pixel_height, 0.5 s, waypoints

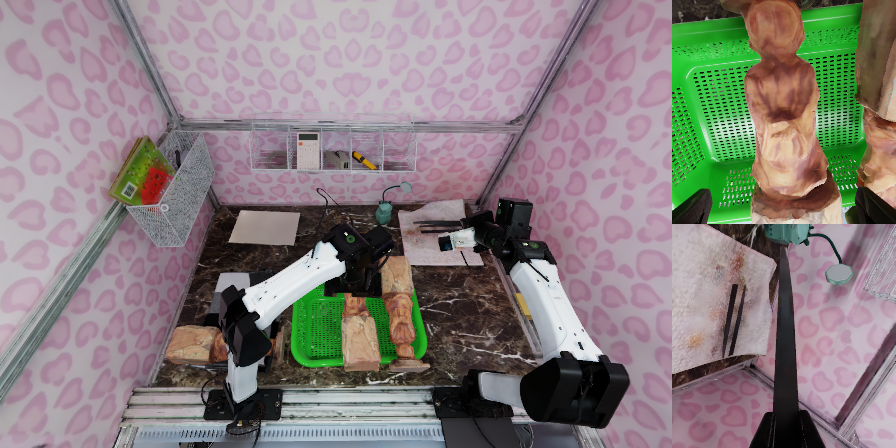R 363 612 517, -10 57 81, -32 -79 52, 15. L 41 684 339, 7 99 8, 100 -7 -6, 91. Camera 889, -1 76 65, 100 1 0

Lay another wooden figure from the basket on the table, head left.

R465224277500500500485 L357294196501488505501
